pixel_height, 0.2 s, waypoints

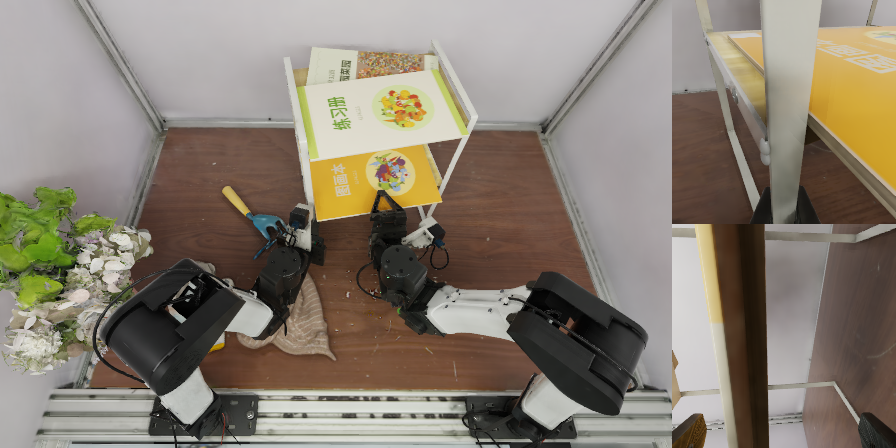R 98 623 370, -8 11 99, 6 99 -11, 93. L -43 668 370, 29 16 94, 96 -1 -29, 11. Camera 769, 1 88 47, 100 -1 0

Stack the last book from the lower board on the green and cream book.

R383206165511498504499 L315220099500500501494
